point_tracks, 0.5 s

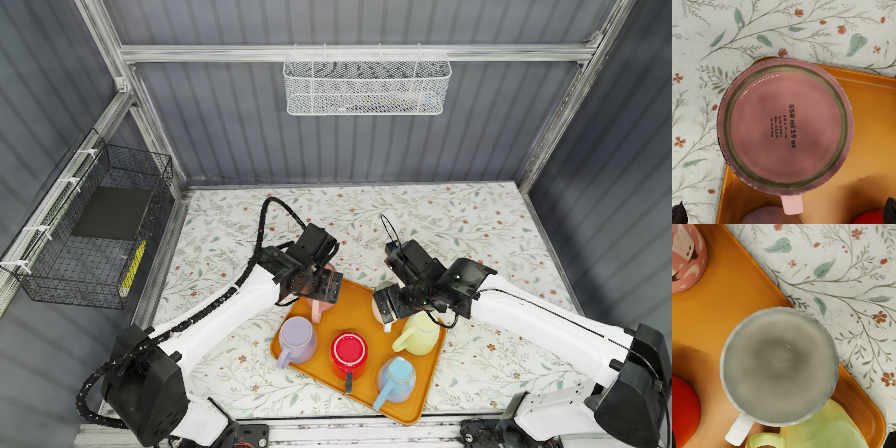R 144 161 795, -17 24 96, 92 -31 24, 97. L -53 136 826, 12 23 97, 97 19 -17, 97. Camera 882, -1 -63 -78
0: (422.6, 294.1, 0.680)
1: (377.3, 306.5, 0.781)
2: (423.4, 287.4, 0.809)
10: (301.8, 279.1, 0.711)
11: (337.8, 288.7, 0.817)
12: (289.0, 277.7, 0.836)

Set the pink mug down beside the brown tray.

0: (422.5, 294.0, 0.680)
1: (377.2, 306.5, 0.781)
2: (423.5, 287.3, 0.809)
10: (310.0, 277.6, 0.764)
11: (343.7, 285.6, 0.869)
12: (298.0, 275.0, 0.891)
